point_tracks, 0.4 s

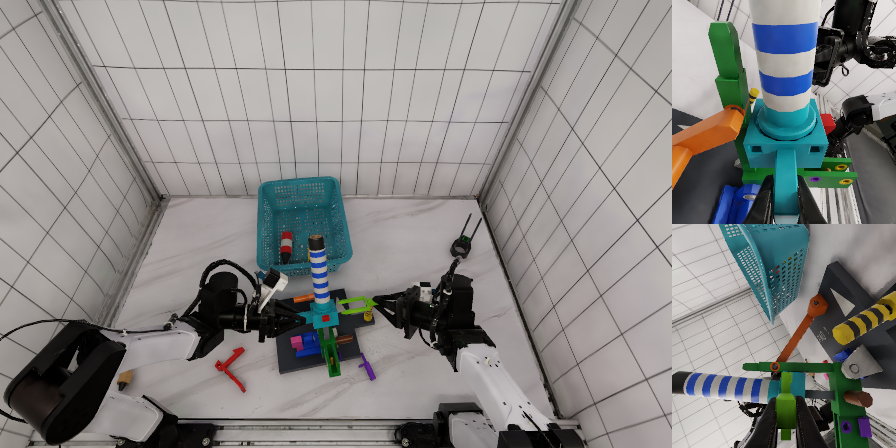R 99 181 798, -82 -13 56, 9 93 35, 11. L -82 216 785, 97 11 21, 18 27 -95, 14. Camera 886, 0 -65 -76
0: (429.4, 317.2, 0.732)
1: (378.6, 296.6, 0.793)
2: (379.2, 308.3, 0.804)
10: (245.6, 316.6, 0.760)
11: (300.5, 323.2, 0.769)
12: (299.3, 315.4, 0.801)

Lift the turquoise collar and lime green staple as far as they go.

0: (429.4, 317.1, 0.732)
1: (378.8, 298.7, 0.795)
2: (379.1, 306.1, 0.802)
10: (245.3, 319.2, 0.756)
11: (300.3, 323.2, 0.774)
12: (299.4, 318.1, 0.792)
